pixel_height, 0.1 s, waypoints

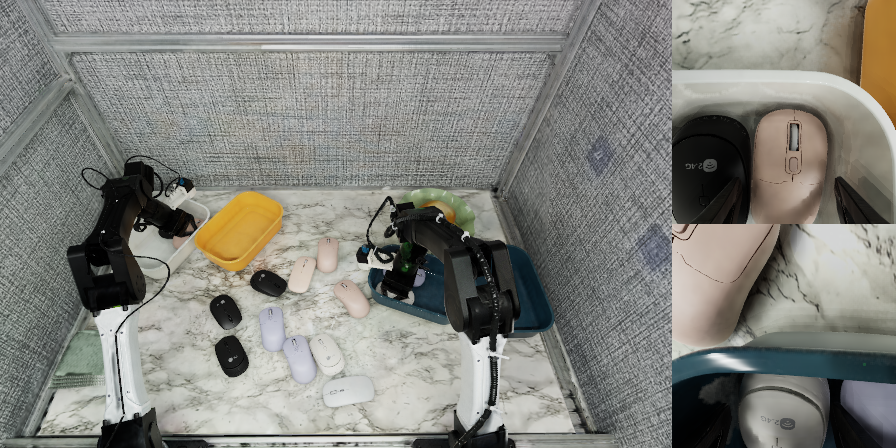R 144 848 492, -20 97 -10, 35 17 92, 68. L -423 834 683, 28 91 32, 88 -10 -47, 67. Camera 880, 0 77 64, 100 0 0

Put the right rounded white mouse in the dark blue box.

R396285056499498500501 L185230036497500501499
